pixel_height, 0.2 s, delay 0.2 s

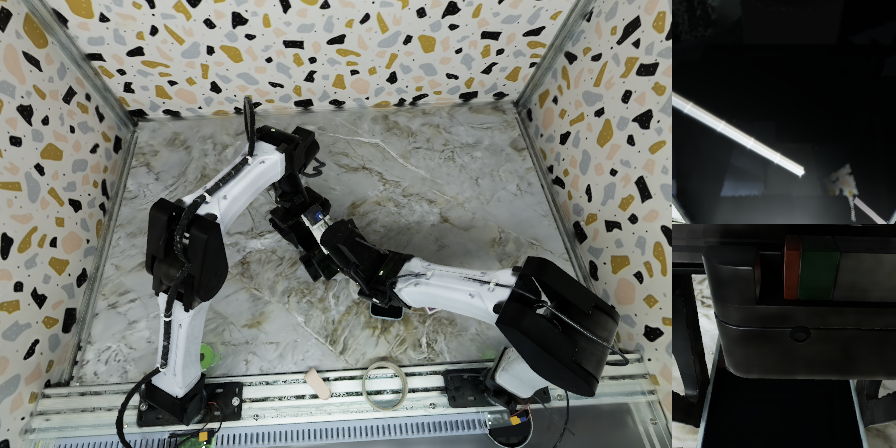R -43 697 309, -51 62 59, 75 -1 66, 92. L -68 700 332, 24 93 -29, 76 1 65, 74. Camera 775, -1 89 45, 100 1 0

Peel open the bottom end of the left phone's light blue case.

R320242076499499501501 L309233076500500500460
